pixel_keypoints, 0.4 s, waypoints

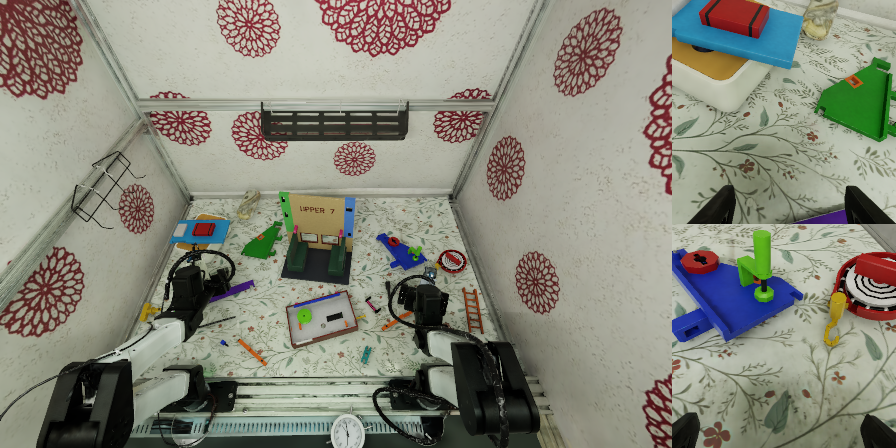R 274 210 907, 21 -29 94, 97 18 -16, 93. L -380 157 889, -7 -31 95, 97 -25 -1, 65. Camera 879, 0 -64 -77

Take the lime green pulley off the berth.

L383604476408580488384591483
